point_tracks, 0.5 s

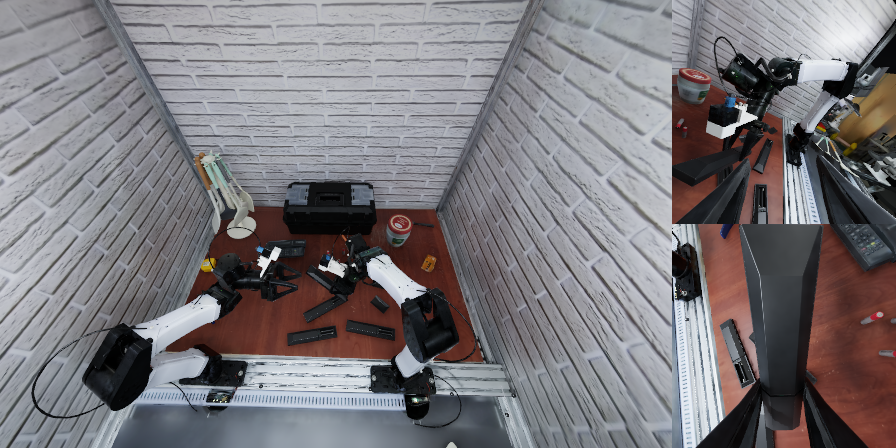R -5 224 862, -58 53 61, 30 -56 77, 40. L -122 171 721, 100 3 -2, -3 34 -94, 70. Camera 932, -1 -64 -77
0: (355.9, 272.8, 0.789)
1: (332.0, 293.0, 0.839)
2: (337.1, 280.2, 0.885)
10: (255.5, 279.8, 0.724)
11: (292.2, 290.1, 0.679)
12: (297.8, 273.2, 0.763)

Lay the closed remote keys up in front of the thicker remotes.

0: (360.6, 280.6, 0.764)
1: (325.0, 292.0, 0.782)
2: (328.6, 281.9, 0.827)
10: (255.5, 279.7, 0.724)
11: (292.2, 290.1, 0.679)
12: (297.9, 273.1, 0.764)
